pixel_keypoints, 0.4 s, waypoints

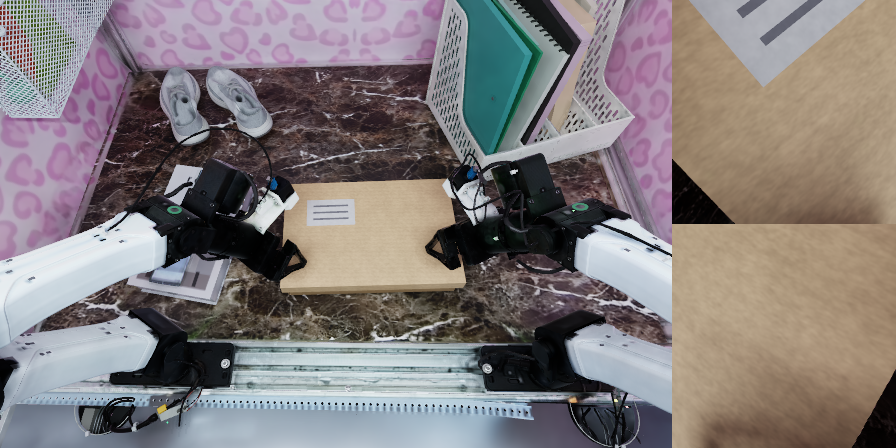R 202 28 705, -41 12 90, 85 -30 43, 89. L -94 46 713, 54 22 81, 71 40 -58, 89. Camera 713, -4 -49 -87

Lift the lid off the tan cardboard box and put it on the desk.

R660512507584543501628509505 L408516502478559497440516500
